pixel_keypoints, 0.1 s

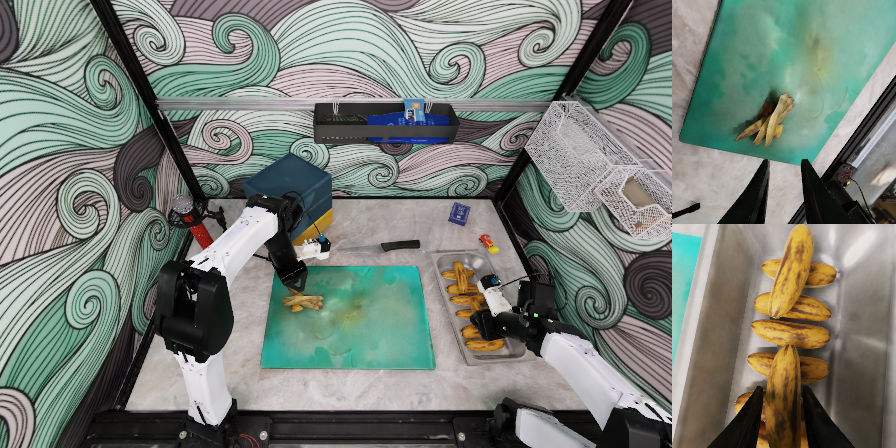R 388 250 773, -12 16 98, 98 -15 14, 41. L -100 154 748, 22 76 61, 47 46 -75, 32. Camera 799, 0 -65 -76

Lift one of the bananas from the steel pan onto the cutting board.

R676650501635642502653636500 L446540500466599496457579504
